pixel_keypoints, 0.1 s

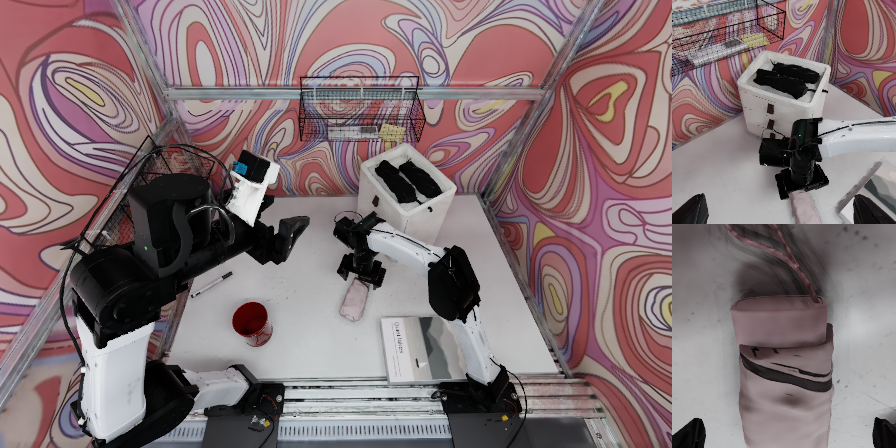R 77 181 911, -1 70 72, 93 26 -24, 88. L -84 -20 479, 58 -35 74, 79 48 -39, 75. Camera 882, 0 -64 -77

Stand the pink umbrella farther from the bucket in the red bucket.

R527557540506581537541598538 L387524500471503498429462502
